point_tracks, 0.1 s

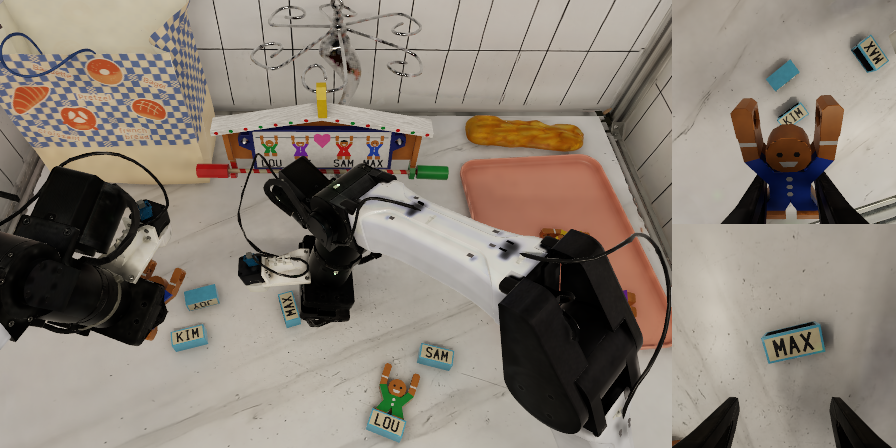R -31 110 716, -24 58 78, -5 -81 58, 68. L -232 105 594, 9 29 95, 94 29 -18, 33. Camera 714, 1 -56 -83
0: (334.0, 256.0, 0.622)
1: (315.6, 327.2, 0.691)
2: (313.9, 273.1, 0.742)
10: (87.9, 295.4, 0.480)
11: (163.7, 317.9, 0.590)
12: (125.4, 303.9, 0.599)

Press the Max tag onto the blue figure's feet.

0: (324.1, 249.7, 0.620)
1: (309.9, 324.2, 0.686)
2: (299.8, 270.0, 0.736)
10: (87.9, 295.4, 0.480)
11: (151.6, 313.5, 0.593)
12: (137.2, 308.2, 0.596)
